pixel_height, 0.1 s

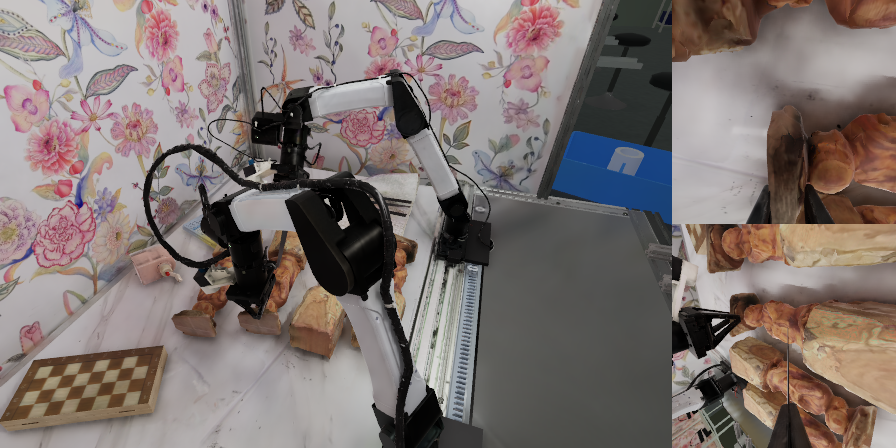R -122 508 761, -12 76 -64, 20 65 74, 1. L -164 601 531, 0 100 1, 19 -1 98, 23. Camera 675, -1 59 80, 100 1 0

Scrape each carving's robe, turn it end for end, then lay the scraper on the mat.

R295198171504508497499 L259311072499500499477
